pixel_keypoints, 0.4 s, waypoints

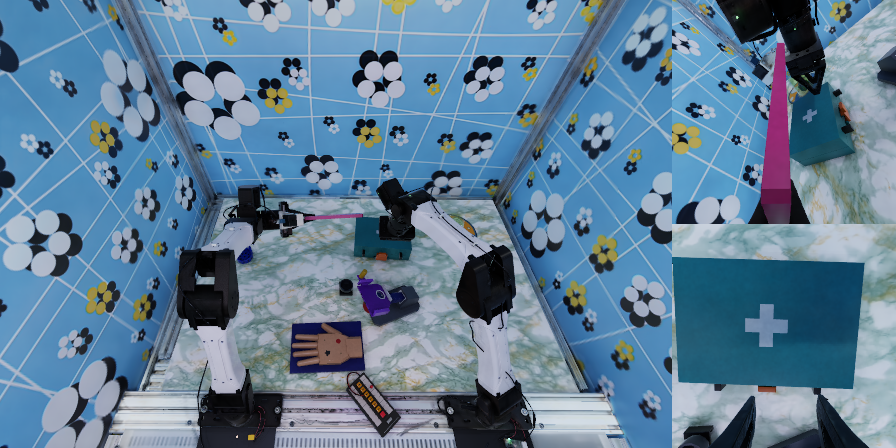R 179 37 952, 2 33 94, 100 4 -4, 44. L -76 -19 891, 96 -7 27, 5 100 6, 9. Camera 883, 0 -64 -77

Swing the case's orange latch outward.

R553516507537536503560538500 L422500421467504420466493426
